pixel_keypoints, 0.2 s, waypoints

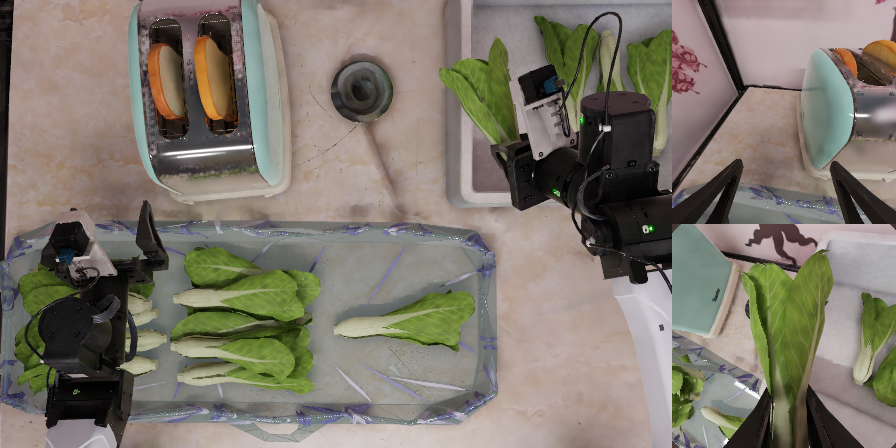R 212 -93 765, -34 -39 86, 91 -37 19, 30. L -294 -11 818, -8 -91 40, 99 -10 -4, 94. Camera 953, -3 -4 -100

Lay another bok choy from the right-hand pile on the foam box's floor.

R741353524674298518706299518 L269619500
